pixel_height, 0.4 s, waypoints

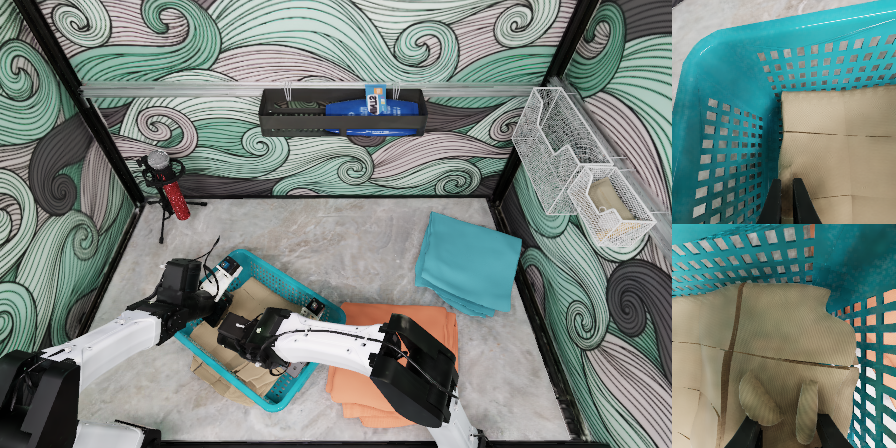R -93 811 343, 11 90 43, 80 18 -57, 33. L -263 808 466, 29 74 60, 80 16 -58, 9. Camera 890, 0 76 65, 100 0 0

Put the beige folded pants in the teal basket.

R294346081500501501467 L227297082500500500491
